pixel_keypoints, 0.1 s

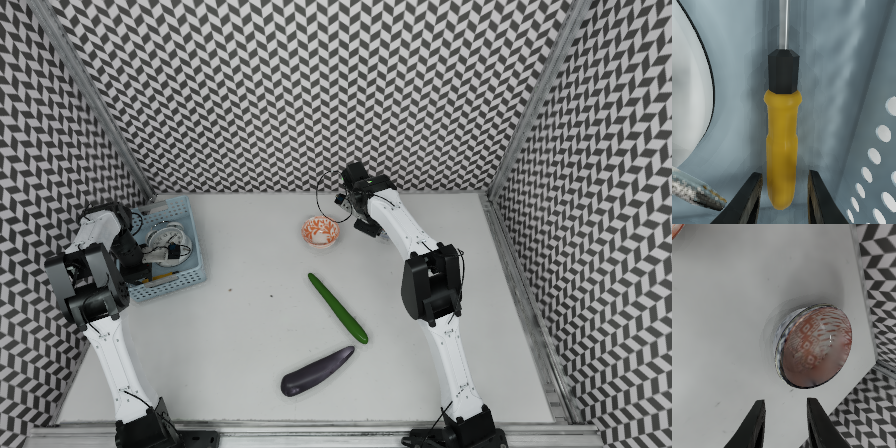R 118 -1 1004, 27 25 93, 49 -87 9, 32. L -525 159 1002, 4 71 70, 37 64 -68, 31. Camera 895, -1 -63 -78

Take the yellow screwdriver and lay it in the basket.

R534483505539511504545491504 L293545493312601484313579493
